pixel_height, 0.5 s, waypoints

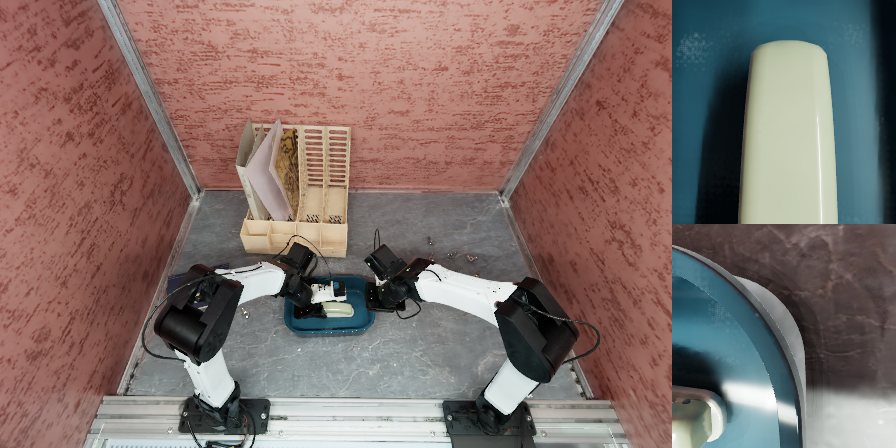R 104 837 394, -29 94 17, 96 28 5, 7. L -33 869 394, 52 86 -1, 3 -3 -100, 28. Camera 896, 0 78 63, 100 0 0

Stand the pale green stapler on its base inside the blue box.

R373305059500500500496 L325311017503499498494
